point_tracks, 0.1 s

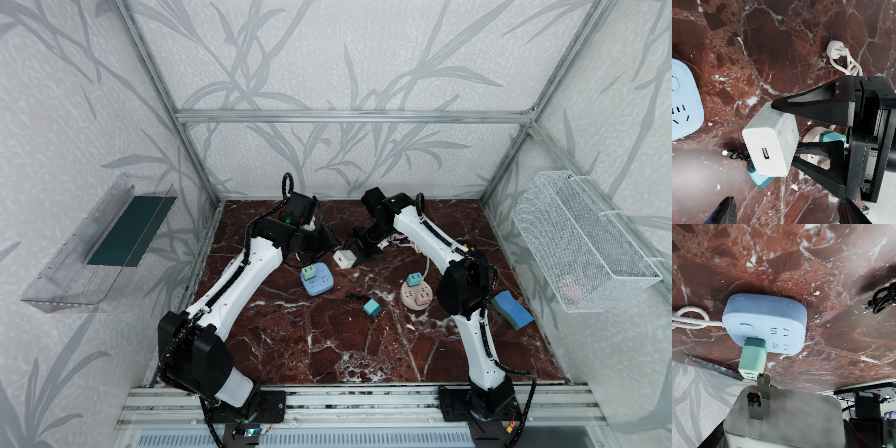R 45 103 850, -58 64 50, 45 77 -45, 55. L -16 69 763, 50 23 84, 77 -57 -30, 54. Camera 864, 1 -63 -78
0: (376.0, 233.1, 0.790)
1: (344.8, 247.4, 0.867)
2: (356.5, 267.4, 0.833)
10: (304.4, 241.3, 0.662)
11: (340.3, 241.6, 0.752)
12: (320.2, 255.9, 0.774)

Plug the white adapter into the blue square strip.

0: (377.4, 230.8, 0.769)
1: (342.9, 246.1, 0.832)
2: (351.7, 262.8, 0.807)
10: (303.4, 242.8, 0.656)
11: (340.4, 242.3, 0.744)
12: (320.3, 256.7, 0.768)
